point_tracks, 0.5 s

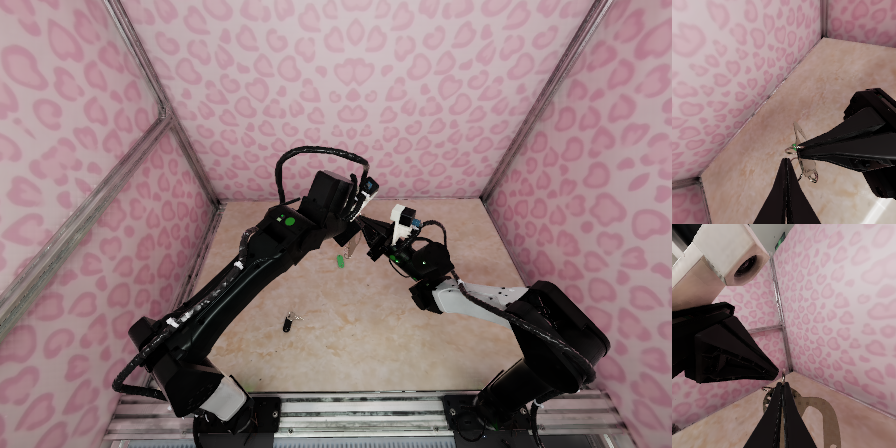R 64 -8 642, -75 -65 12, 54 -51 66, 2. L 33 -19 629, 39 -14 91, 67 73 -17, 0. Camera 800, -1 -64 -77
0: (399.6, 252.5, 0.628)
1: (359.7, 223.1, 0.635)
2: (363.9, 218.6, 0.650)
10: (329.4, 222.8, 0.520)
11: (352.2, 219.0, 0.628)
12: (346.7, 213.1, 0.631)

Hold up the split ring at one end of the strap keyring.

0: (411.1, 262.4, 0.621)
1: (370.8, 232.3, 0.628)
2: (374.5, 228.0, 0.641)
10: (329.4, 222.9, 0.522)
11: (354.8, 222.4, 0.628)
12: (343.1, 210.2, 0.635)
